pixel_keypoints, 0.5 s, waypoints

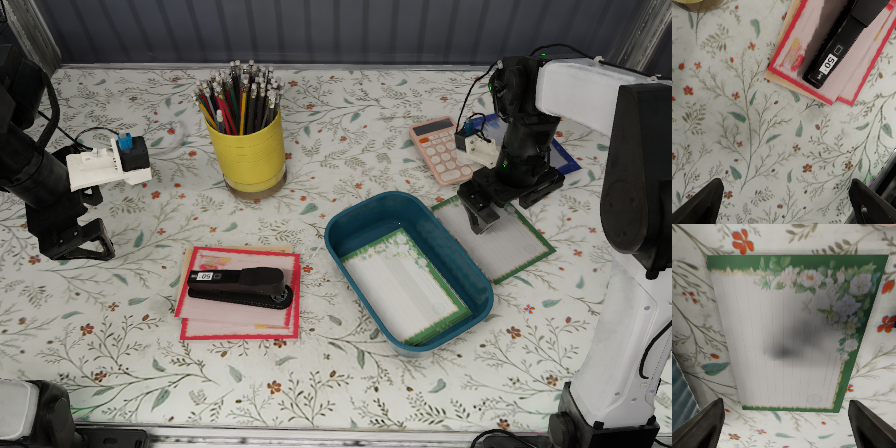R 249 -16 795, 3 61 79, 87 -41 29, 88. L -302 0 672, 25 48 84, 40 74 -54, 88. Camera 704, -2 -58 -82

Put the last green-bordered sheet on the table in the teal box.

R675431557628528553683484552 L195422500272551498258453502
